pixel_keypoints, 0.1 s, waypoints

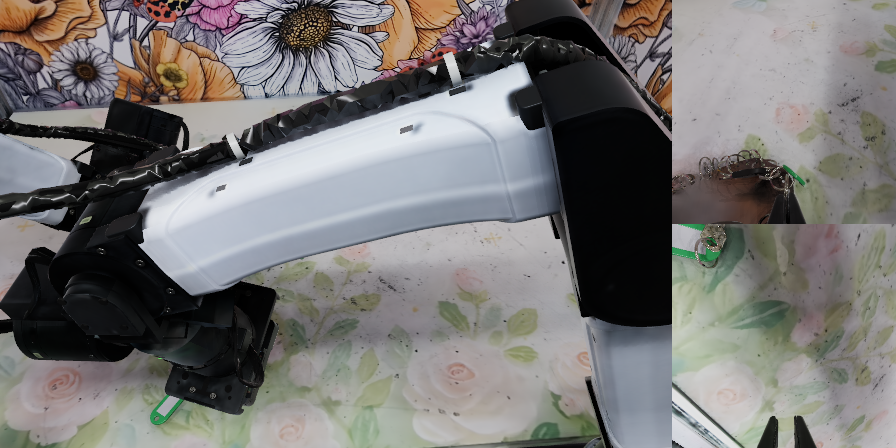R -80 130 473, 14 41 90, 26 -89 36, 10. L -80 0 615, 81 16 57, 30 71 -63, 2. Camera 512, -2 -71 -71

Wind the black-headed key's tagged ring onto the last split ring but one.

R371661500412726498424674502 L364484549449518556446502549
